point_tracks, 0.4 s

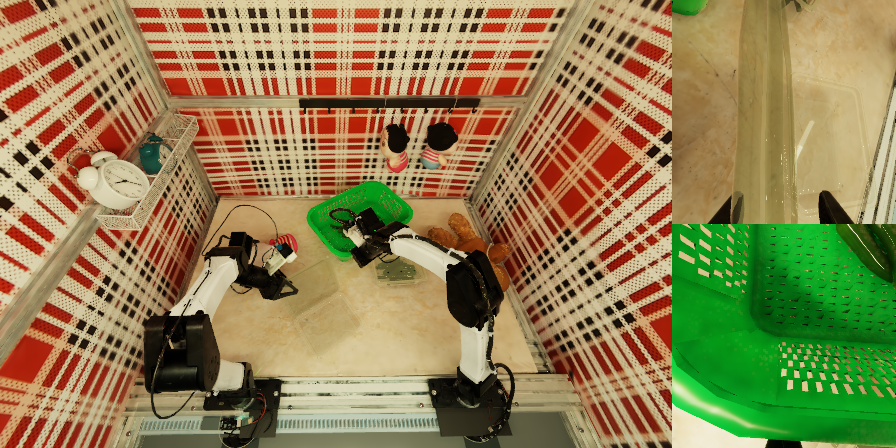R 81 114 940, -25 35 90, 78 -48 41, 0. L -133 186 801, 74 37 57, 48 31 -82, 45. Camera 880, 1 -64 -77
0: (372.5, 247.2, 0.832)
1: (357.3, 258.4, 0.936)
2: (361.6, 255.3, 0.944)
10: (253.8, 276.3, 0.733)
11: (294.6, 292.7, 0.775)
12: (287.1, 281.8, 0.828)

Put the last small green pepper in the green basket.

0: (357.8, 237.7, 0.849)
1: (344.7, 249.4, 0.954)
2: (349.1, 246.5, 0.962)
10: (268.1, 297.3, 0.655)
11: (308.9, 313.5, 0.726)
12: (289.4, 285.5, 0.783)
